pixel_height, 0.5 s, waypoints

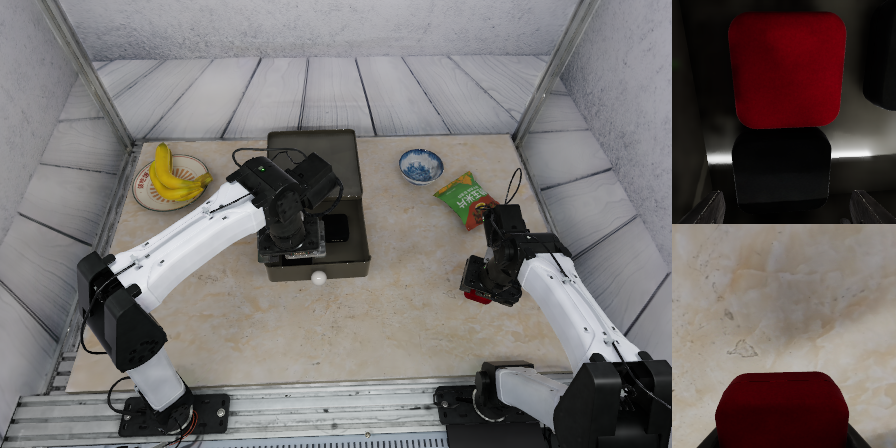R 312 771 372, 4 98 20, 94 3 -34, 56. L -65 669 394, 7 98 16, 99 -8 7, 71. Camera 867, 1 82 57, 100 -2 0

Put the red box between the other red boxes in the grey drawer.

R449269164502492504487 L264235255527509491524
